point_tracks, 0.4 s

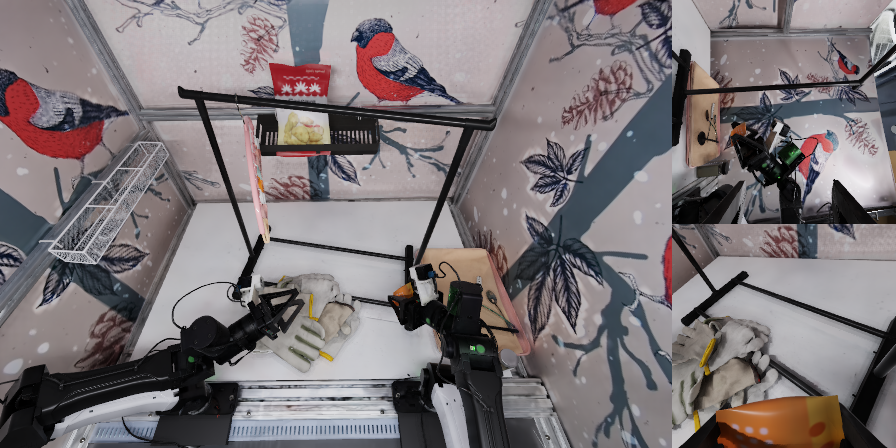R 173 186 728, -50 -22 84, 86 -21 46, 71. L -90 169 621, 83 -50 25, -9 -57 -82, 59. Camera 873, -1 -65 -76
0: (439.8, 318.0, 0.627)
1: (388.9, 301.0, 0.706)
2: (415.1, 289.5, 0.749)
10: (246.5, 332.0, 0.591)
11: (291.6, 293.6, 0.588)
12: (299.2, 305.9, 0.653)

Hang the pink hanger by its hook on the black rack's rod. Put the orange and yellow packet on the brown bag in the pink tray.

0: (465.8, 292.6, 0.663)
1: (422.8, 285.4, 0.771)
2: (451.6, 288.3, 0.788)
10: (248.6, 344.3, 0.587)
11: (304.7, 320.5, 0.611)
12: (295.1, 317.3, 0.674)
